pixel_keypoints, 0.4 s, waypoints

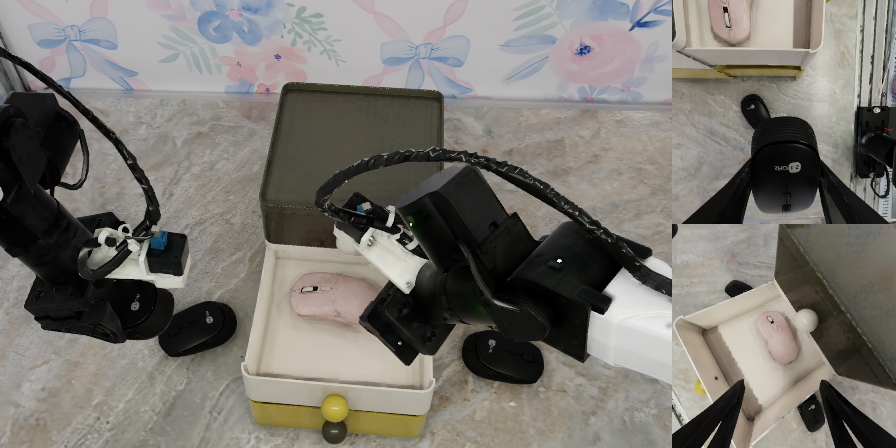R 58 70 691, -39 11 91, 60 -72 35, 78. L -217 85 694, 33 60 73, -8 78 -61, 59. Camera 778, -1 -61 -79

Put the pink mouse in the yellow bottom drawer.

R614618530525676528581563526 L214521500279673502298579498
